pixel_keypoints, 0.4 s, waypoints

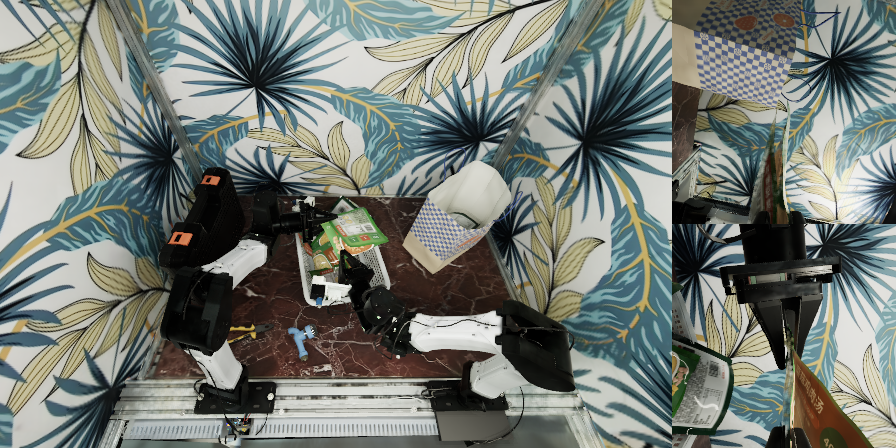R 20 78 708, -36 -78 52, 17 -60 -78, 3. L -8 -14 772, 98 -10 16, 1 -79 -61, 9. Camera 880, 2 -62 -78

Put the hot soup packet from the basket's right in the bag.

R528608513508544496510541504 L453496495496482492497491488
